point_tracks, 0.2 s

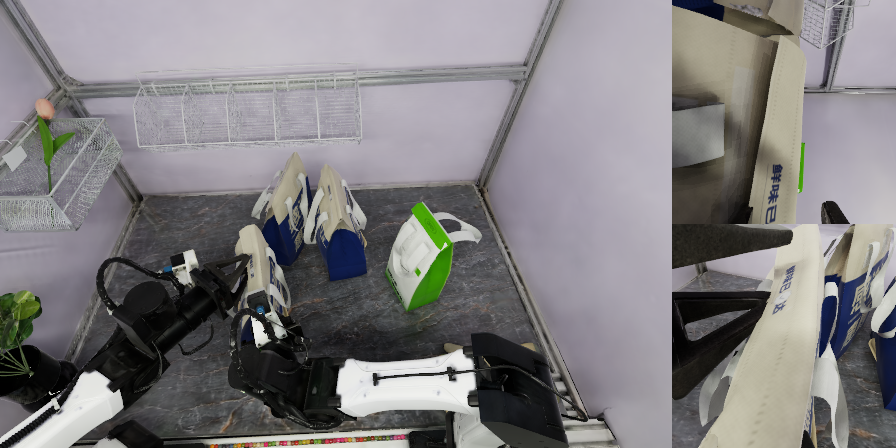R -133 168 660, -35 -49 80, 93 -31 21, 11. L -177 83 667, 61 -55 57, 6 -69 -72, 37. Camera 824, -2 -64 -77
0: (280.1, 363.5, 0.565)
1: (258.2, 315.3, 0.657)
2: (274.1, 309.3, 0.664)
10: (191.4, 310.1, 0.598)
11: (242.2, 257.9, 0.646)
12: (246.1, 275.6, 0.687)

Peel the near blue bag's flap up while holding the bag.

0: (279.7, 363.8, 0.565)
1: (258.2, 315.7, 0.657)
2: (272.3, 310.3, 0.664)
10: (188.6, 306.0, 0.585)
11: (240.1, 252.2, 0.629)
12: (245.1, 269.7, 0.671)
